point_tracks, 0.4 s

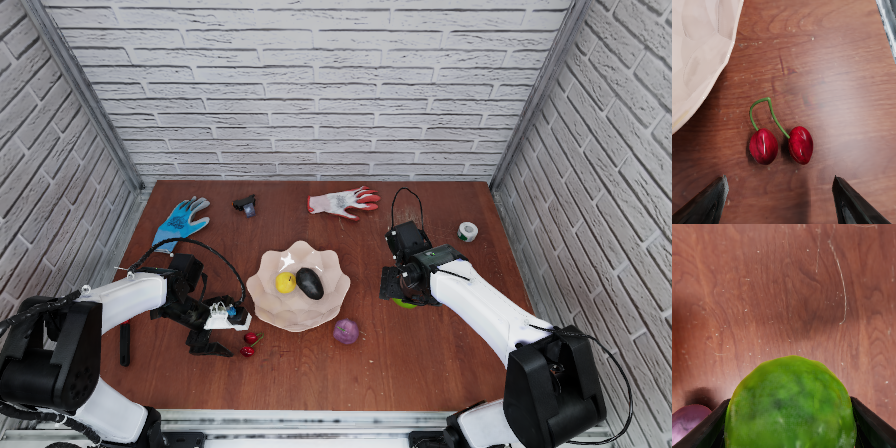R 164 153 847, 6 32 95, 99 12 -10, 74. L -238 258 851, 56 59 58, -14 76 -63, 74. Camera 870, 1 -63 -77
0: (415.5, 281.8, 0.734)
1: (387.1, 288.2, 0.852)
2: (428.7, 293.8, 0.842)
10: (191.2, 313.2, 0.781)
11: (225.9, 356.7, 0.821)
12: (238.6, 317.7, 0.881)

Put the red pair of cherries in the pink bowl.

0: (415.5, 281.8, 0.734)
1: (391.8, 288.8, 0.851)
2: (423.9, 293.2, 0.844)
10: (191.1, 313.0, 0.777)
11: (227.3, 356.6, 0.815)
12: (240.1, 317.2, 0.874)
